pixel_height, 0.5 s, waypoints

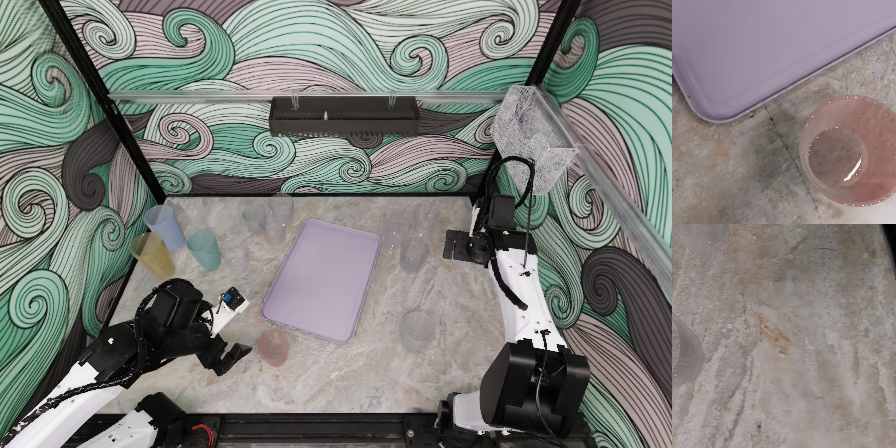R 322 676 489, 12 82 56, 98 -1 -21, 96. L -224 711 295, 46 78 42, 67 0 -74, 96. Camera 877, 0 76 65, 100 1 0

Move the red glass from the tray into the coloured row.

R469250201500500500501 L246351143497505502501
